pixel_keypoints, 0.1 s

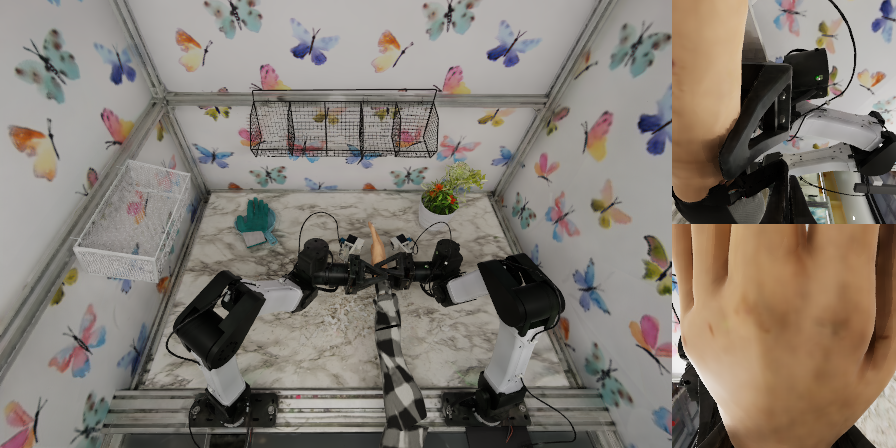R 116 131 846, -100 0 2, 1 58 81, 60. L 112 131 777, 100 5 8, 10 -59 -80, 2. Camera 881, 1 -63 -78

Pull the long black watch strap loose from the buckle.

R585570497542565516540575478 L497578511544579522542583513
